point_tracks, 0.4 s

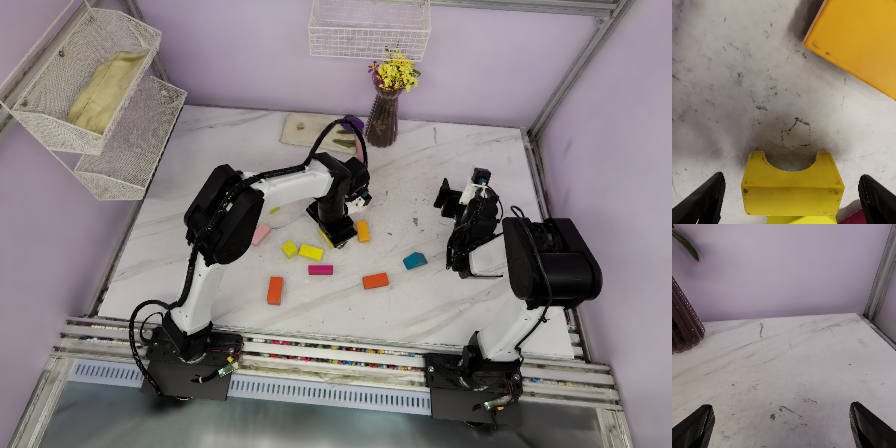R 321 -96 895, 17 -75 64, 98 17 -6, 91. L -13 22 913, -1 50 86, 57 72 -41, 82. Camera 832, 2 -50 -87
0: (467.1, 221.3, 0.818)
1: (441.8, 182.2, 0.898)
2: (486.2, 189.3, 0.891)
10: (330.8, 207.0, 0.809)
11: (342.3, 247.2, 0.892)
12: (320.0, 218.3, 0.934)

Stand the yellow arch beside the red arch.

0: (467.1, 221.3, 0.818)
1: (441.8, 182.1, 0.898)
2: (486.2, 189.2, 0.891)
10: (329.8, 209.1, 0.814)
11: (340.8, 249.3, 0.897)
12: (318.7, 219.9, 0.939)
